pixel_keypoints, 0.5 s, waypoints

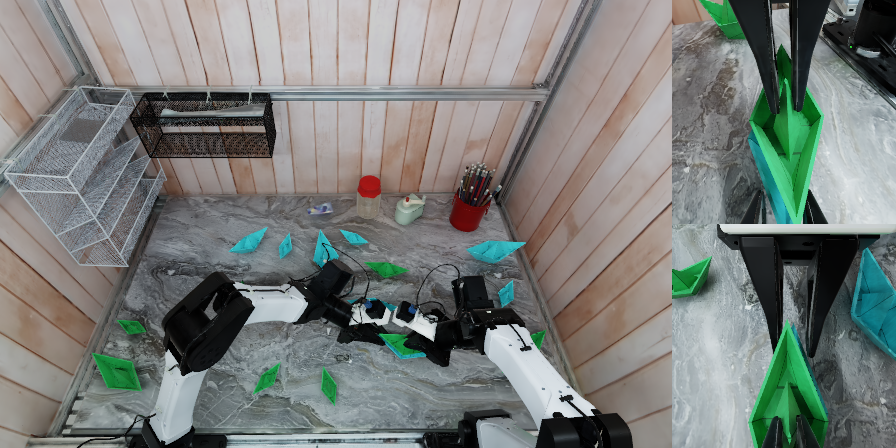R 165 264 835, -62 35 70, 33 -70 64, 11. L 105 265 874, 84 53 12, -36 71 -61, 19. Camera 901, -1 -65 -76

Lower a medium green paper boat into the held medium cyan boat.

R618666511571688507575663514 L502630500542678502547660498
